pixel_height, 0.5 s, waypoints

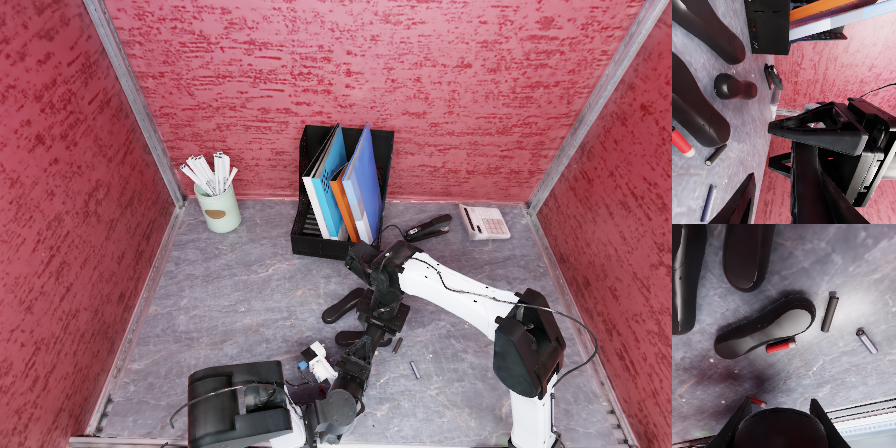R 105 802 364, -7 99 -11, 89 1 -45, 44. L 75 792 318, 44 10 89, 0 -99 11, 50. Camera 910, 1 76 65, 100 -1 0

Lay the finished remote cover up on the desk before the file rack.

R389319094502507496456 L348346113499489505499
